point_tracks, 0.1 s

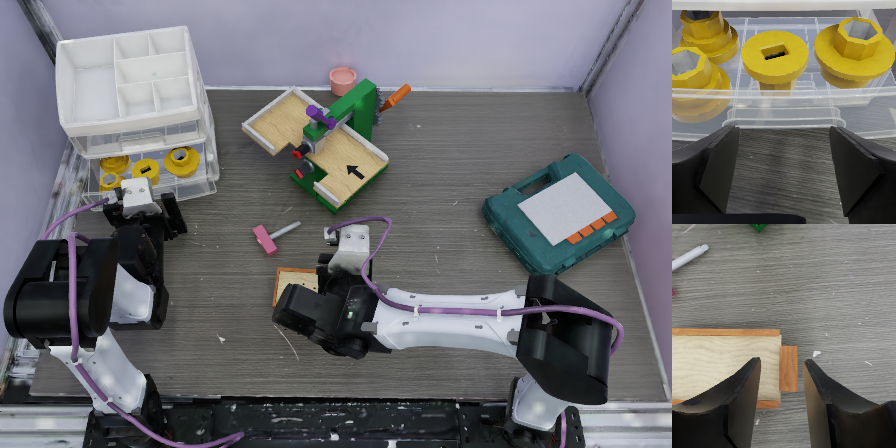R 17 91 939, 6 -51 86, 100 5 -4, 32. L -341 -43 1037, -17 -81 56, 98 -15 9, 67. Camera 980, 0 -49 -87
0: (342.3, 325.5, 0.836)
1: (330.7, 277.5, 0.940)
2: (361.4, 279.1, 0.938)
10: (152.1, 255.6, 0.970)
11: (176.3, 197.8, 1.041)
12: (128.9, 204.5, 1.033)

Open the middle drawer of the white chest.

0: (342.5, 325.5, 0.836)
1: (331.0, 277.3, 0.940)
2: (361.4, 279.0, 0.938)
10: (152.5, 267.9, 0.959)
11: (181.9, 207.7, 1.031)
12: (122.2, 217.1, 1.021)
